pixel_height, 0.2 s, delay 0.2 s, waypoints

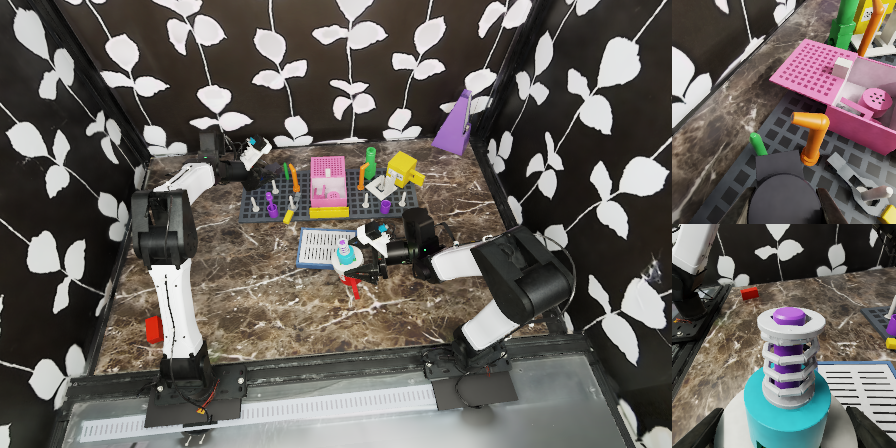R 22 758 396, -98 22 -3, 0 11 99, 75. L -202 774 692, 72 52 45, 52 1 -85, 36. Camera 880, -1 84 55, 100 1 0

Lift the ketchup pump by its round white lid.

R349259122500500501459 L271173098500498502464
